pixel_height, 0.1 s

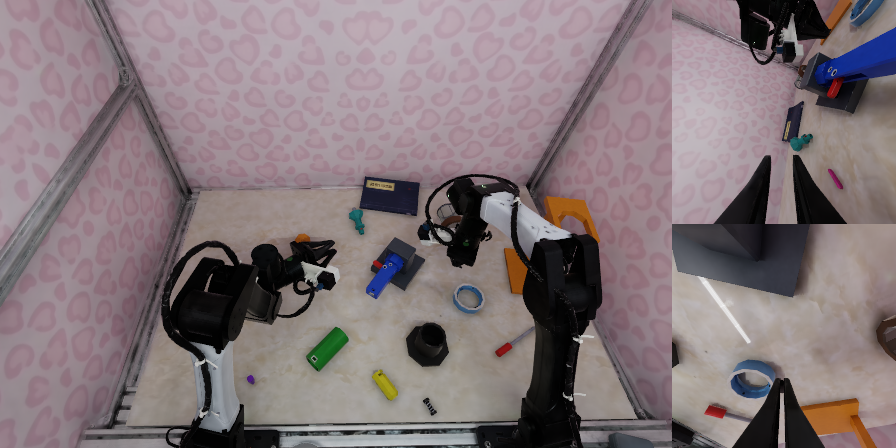R 312 798 519, 0 100 -2, 42 1 91, 5. L -18 742 525, 82 6 58, 17 93 -33, 24. Camera 871, 0 78 63, 100 0 0

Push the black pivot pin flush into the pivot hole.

R446253109523503529495 L330247128500500499501
